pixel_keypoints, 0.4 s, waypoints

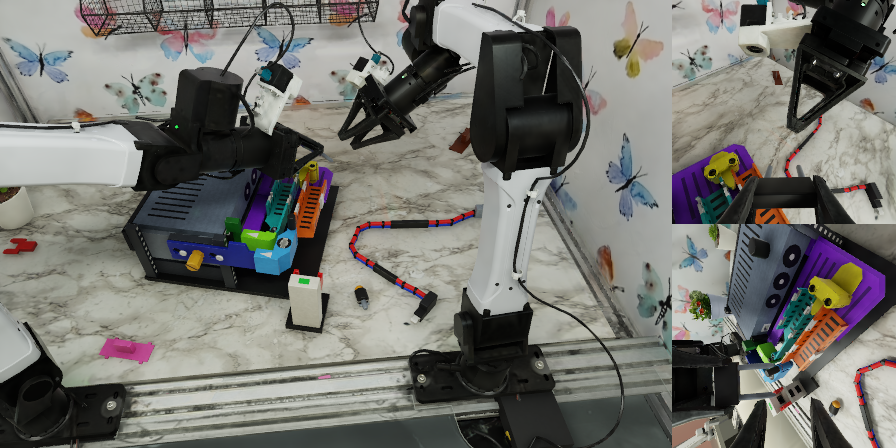R 26 -140 781, -74 56 37, 59 28 75, 34. L -46 -122 739, 71 -16 69, 68 41 -60, 41. Camera 685, -1 -69 -72

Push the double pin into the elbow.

R600343566538397603556407589 L431347535484367574474363537
